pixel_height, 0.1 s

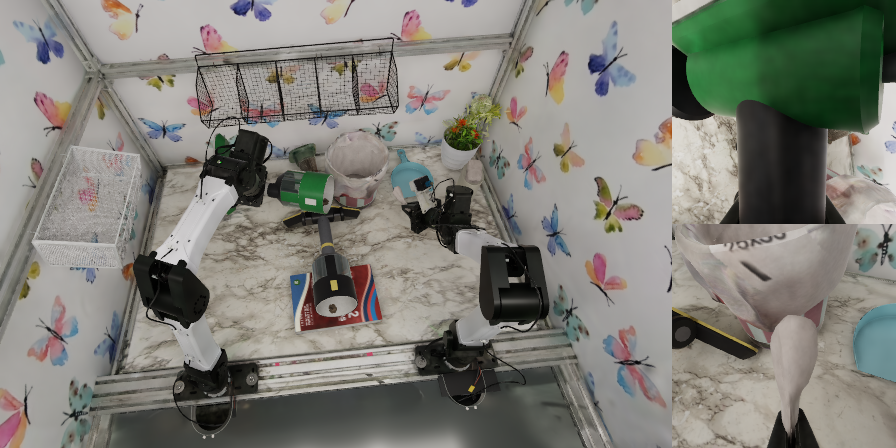R 187 843 602, -58 45 68, 79 13 60, 6. L -228 725 588, -12 83 54, 17 -52 84, 36. Camera 970, -2 84 55, 100 2 0

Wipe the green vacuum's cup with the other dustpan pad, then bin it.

R393212188524473520494 L254188245500500500464
